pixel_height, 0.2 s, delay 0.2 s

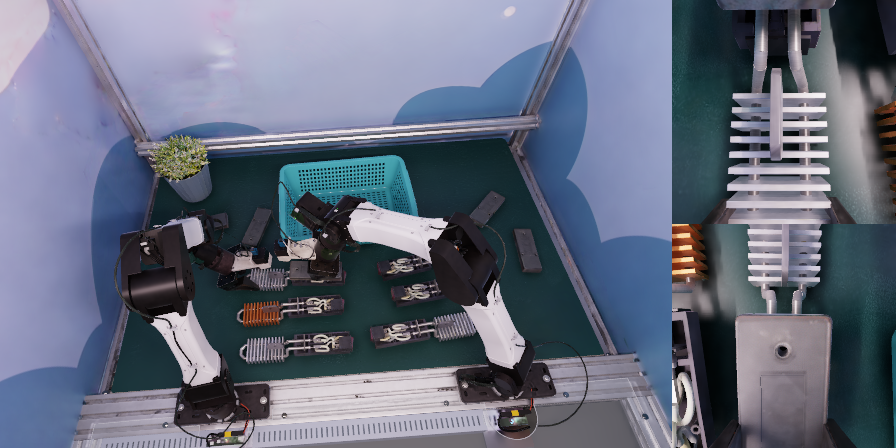R -74 859 468, -31 95 2, 2 -1 100, 45. L -232 914 473, 60 80 0, -2 2 -100, 52. Camera 936, -2 82 57, 100 3 0

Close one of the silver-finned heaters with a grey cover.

R317270069499500499485 L256278022500500500484
